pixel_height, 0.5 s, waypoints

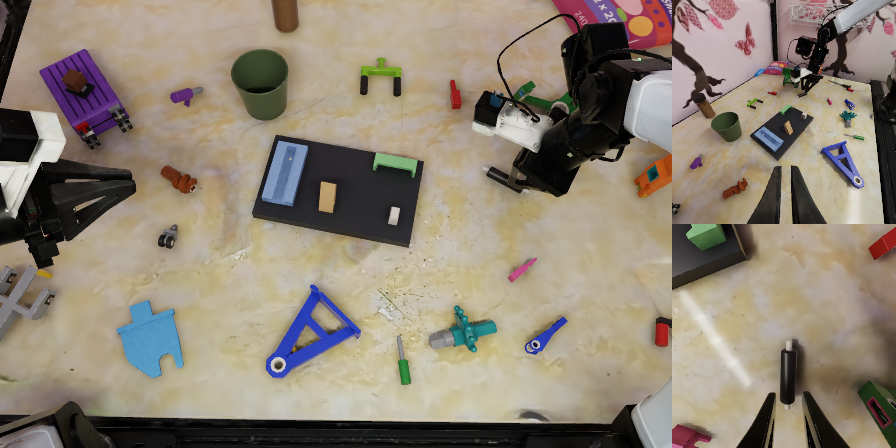R 250 671 374, -24 96 15, 52 0 86, 26. L -217 476 255, 85 30 44, 45 0 -89, 9. Camera 712, -1 91 41, 100 1 0

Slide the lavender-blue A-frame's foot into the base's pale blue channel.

R524166057503498500501 L118185236500500500499
